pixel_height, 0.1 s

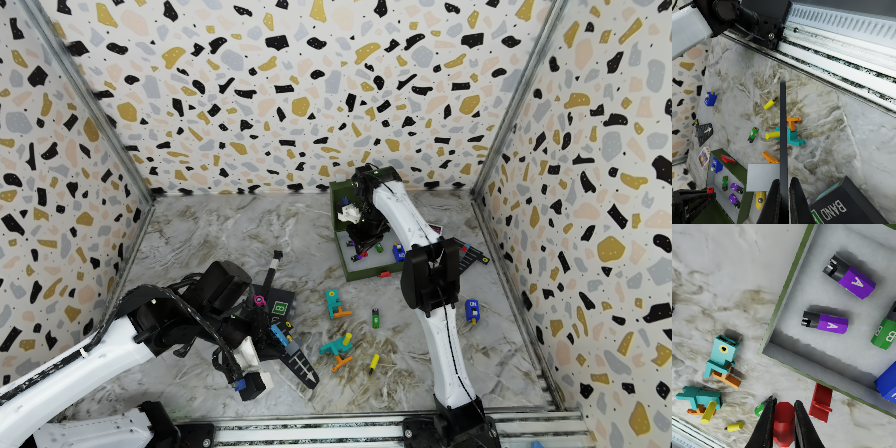R 70 758 544, -16 98 -8, 79 17 59, 14. L -111 656 232, 66 75 -6, -70 58 -42, 5. Camera 884, 0 77 64, 100 0 0

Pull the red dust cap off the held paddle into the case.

R373250101500505483486 L277351228500500500495
